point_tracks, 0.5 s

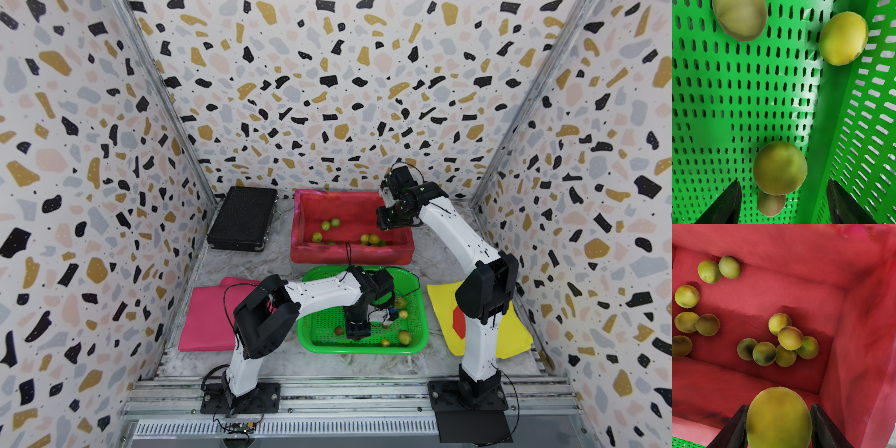R 157 -3 890, -20 27 94, 96 -12 24, 40. L 59 312 827, 2 72 70, 9 69 -71, 60. Camera 891, 2 -64 -77
0: (400.8, 211.7, 0.777)
1: (376.3, 224.4, 0.883)
2: (393.6, 222.1, 0.898)
10: (357.2, 308.3, 0.743)
11: (357.8, 341.9, 0.798)
12: (354.1, 316.1, 0.856)

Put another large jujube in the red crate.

0: (389.2, 215.4, 0.831)
1: (365.9, 229.7, 0.932)
2: (385.0, 222.2, 0.955)
10: (356.9, 312.7, 0.762)
11: (357.2, 343.6, 0.821)
12: (353.9, 319.3, 0.874)
